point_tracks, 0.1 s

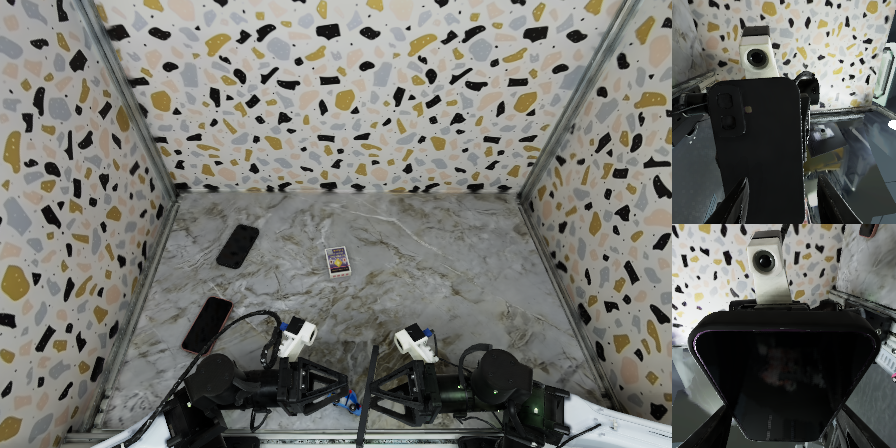R 67 275 598, -100 4 2, 4 66 75, 74. L 5 257 593, 100 -7 -6, -9 -62 -78, 45. Camera 889, 1 -65 -76
0: (453.1, 393.2, 0.595)
1: (378.9, 385.9, 0.563)
2: (376.6, 404.5, 0.633)
10: (264.9, 388.5, 0.600)
11: (337.6, 379.4, 0.568)
12: (340.9, 391.1, 0.619)

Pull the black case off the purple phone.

0: (453.1, 393.2, 0.595)
1: (378.6, 388.6, 0.572)
2: (376.9, 402.3, 0.624)
10: (266.2, 390.6, 0.609)
11: (338.8, 382.7, 0.580)
12: (340.6, 395.2, 0.630)
